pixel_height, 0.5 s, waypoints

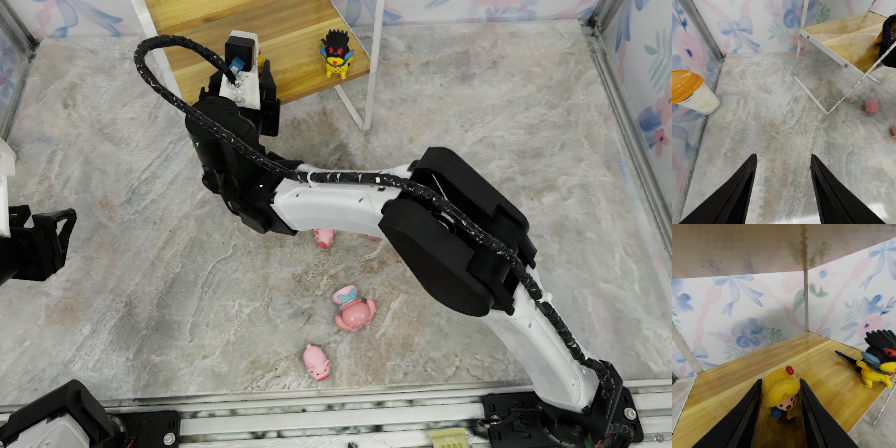R -120 502 496, 8 0 100, 99 15 -8, 36. L -363 527 275, 8 57 81, 100 0 -10, 59. Camera 701, 0 89 45, 100 0 0

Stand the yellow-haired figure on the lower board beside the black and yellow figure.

R247066198502497503496 L045216173500500500501
